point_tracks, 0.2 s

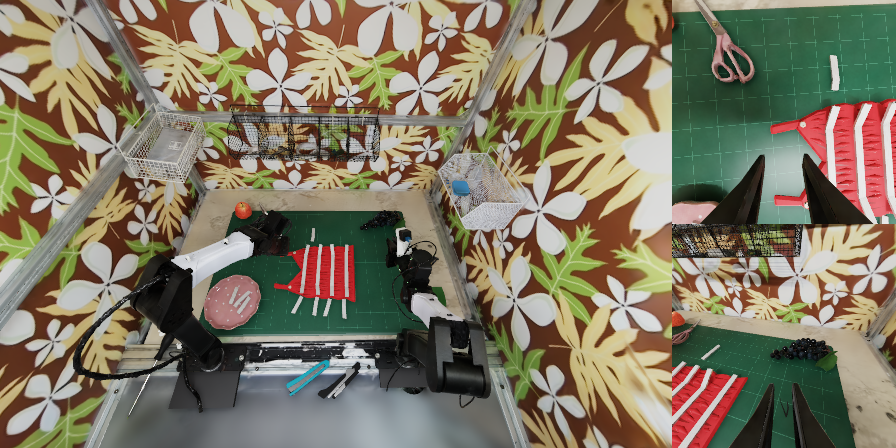R 198 61 864, -26 -63 73, 97 -19 18, 20. L -209 87 902, 3 17 98, 100 5 -4, 36. Camera 880, 2 -60 -80
0: (406.9, 266.3, 0.776)
1: (385.9, 242.0, 0.860)
2: (396.2, 239.7, 0.867)
10: (270.5, 244.3, 0.783)
11: (287.6, 247.6, 0.900)
12: (272.8, 246.8, 0.903)

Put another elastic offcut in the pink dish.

0: (406.9, 266.3, 0.776)
1: (386.0, 242.0, 0.860)
2: (396.1, 239.8, 0.867)
10: (277.9, 241.4, 0.800)
11: (292.3, 245.3, 0.919)
12: (277.6, 244.7, 0.918)
